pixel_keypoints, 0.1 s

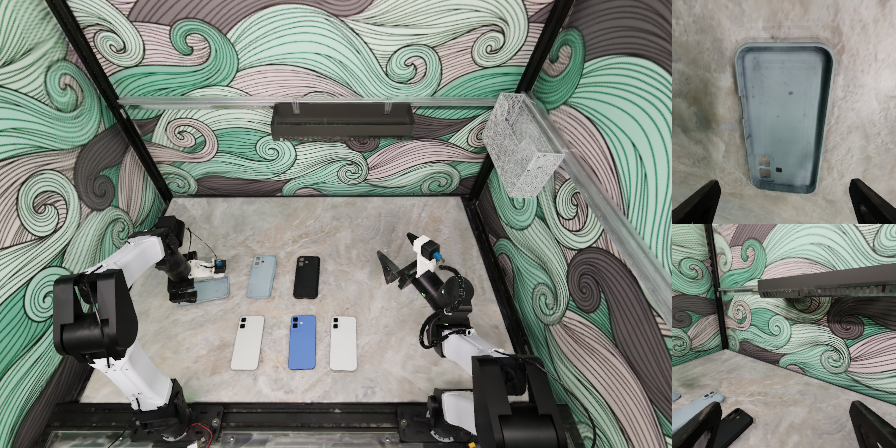R 146 54 789, -56 -72 40, 82 -43 37, 92. L -410 174 934, -1 55 83, 23 81 -53, 92. Camera 885, 0 -65 -76

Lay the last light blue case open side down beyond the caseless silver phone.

R593592500541550498578517502 L345565533360624518361570529
